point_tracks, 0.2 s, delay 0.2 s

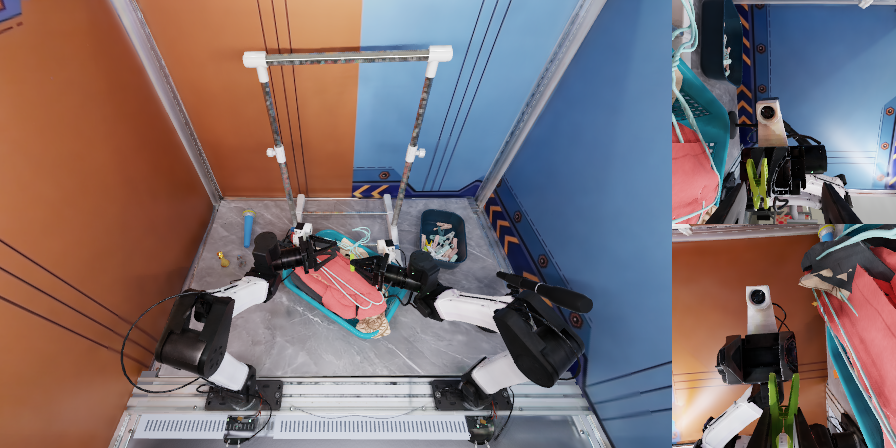R 55 116 783, -94 -22 28, 5 70 71, 14. L -12 74 786, 97 -18 17, 1 -65 -76, 52. Camera 878, 0 -64 -76
0: (397.5, 276.4, 0.750)
1: (355.3, 261.3, 0.771)
2: (355.3, 268.5, 0.795)
10: (289.9, 258.5, 0.766)
11: (331.8, 242.3, 0.759)
12: (331.9, 256.9, 0.813)

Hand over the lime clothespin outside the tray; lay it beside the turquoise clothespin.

0: (397.0, 275.4, 0.739)
1: (354.4, 260.7, 0.760)
2: (354.1, 264.7, 0.775)
10: (290.2, 258.7, 0.767)
11: (332.0, 242.4, 0.760)
12: (332.2, 257.2, 0.814)
